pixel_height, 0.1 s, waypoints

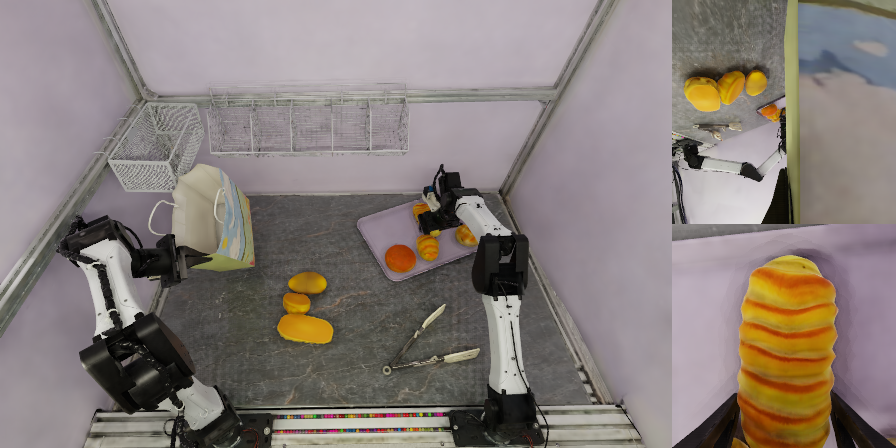R 318 861 705, -10 93 36, 96 -1 28, 73. L -301 627 420, 65 60 47, -25 -42 87, 2. Camera 881, 0 77 64, 100 0 0

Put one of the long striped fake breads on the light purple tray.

R432226025502499500501 L205259254500500500498
